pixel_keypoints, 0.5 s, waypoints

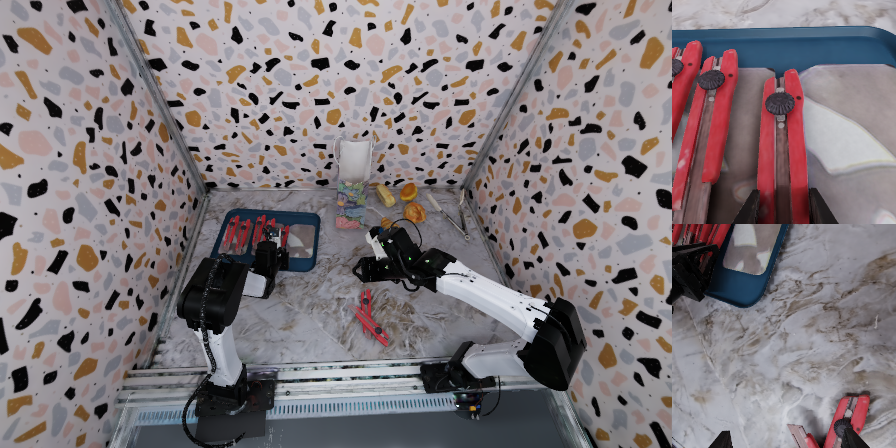R 81 134 811, -54 18 82, 84 3 54, 60. L -204 90 1003, 4 -36 93, 100 7 -1, 28. Camera 882, 3 -62 -79

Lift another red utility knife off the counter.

R570611495529616493552605500 L432559505442531501437530500
